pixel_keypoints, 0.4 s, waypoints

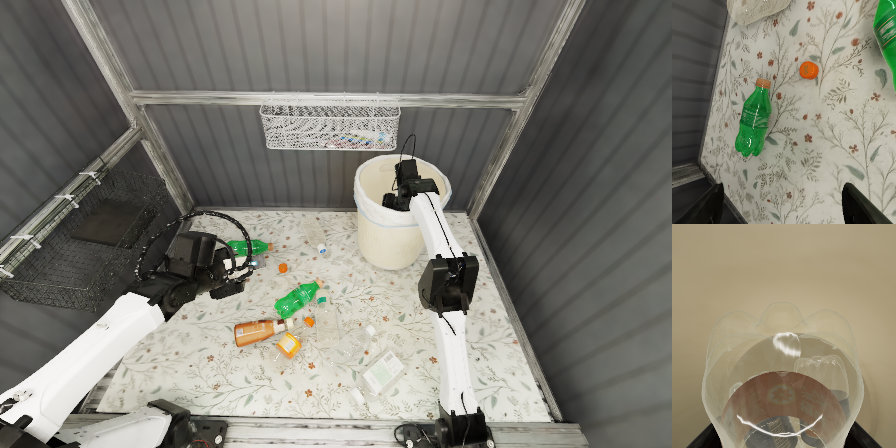R 201 -41 929, 0 18 98, 98 19 -3, 59. L -257 116 723, 19 0 98, 30 95 -5, 66. Camera 809, -1 -68 -74

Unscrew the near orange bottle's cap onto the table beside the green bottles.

R567471507553485505564487506 L374576502408584503399538500
